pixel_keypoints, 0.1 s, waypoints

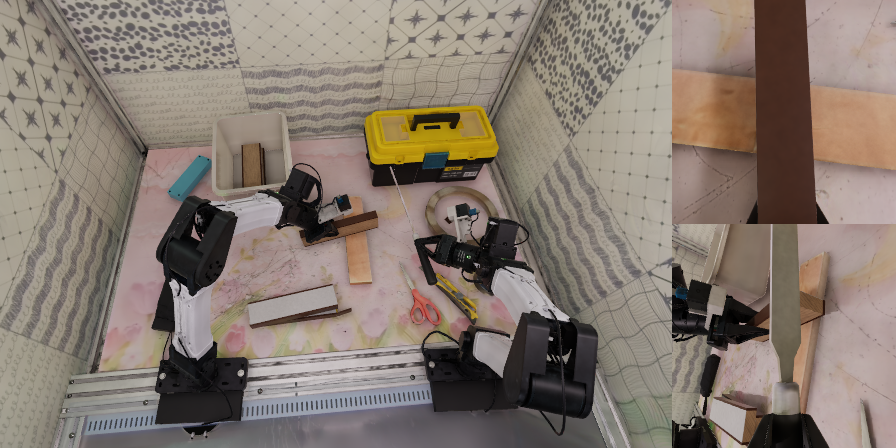R 209 48 895, -77 -22 61, 57 22 79, 18. L -8 15 1011, 62 27 73, 22 84 -50, 22. Camera 920, 0 -52 -85

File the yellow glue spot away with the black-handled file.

R637546482587528496590528480 L468487495498511500497502490
